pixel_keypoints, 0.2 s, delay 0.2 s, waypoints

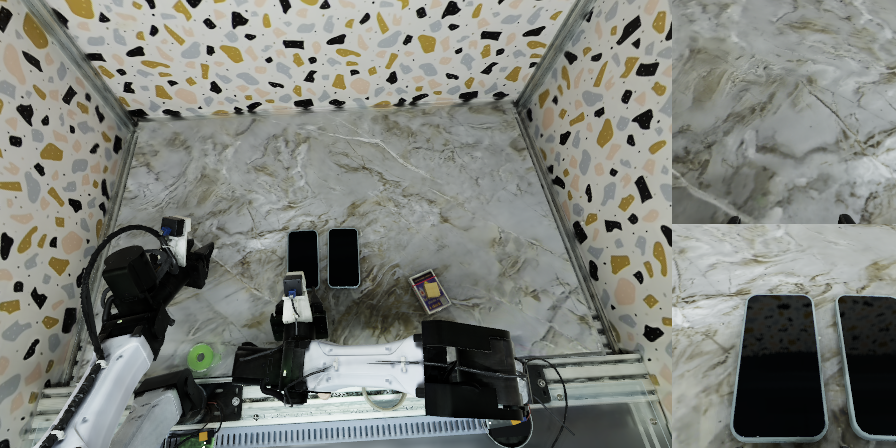R -69 144 708, -3 -57 82, 100 -6 -1, 41. L -291 47 737, 19 -51 83, 98 19 -11, 41. Camera 775, -1 -45 -89

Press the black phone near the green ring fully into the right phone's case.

R462677506453605504479603504 L331588500377536501353529499
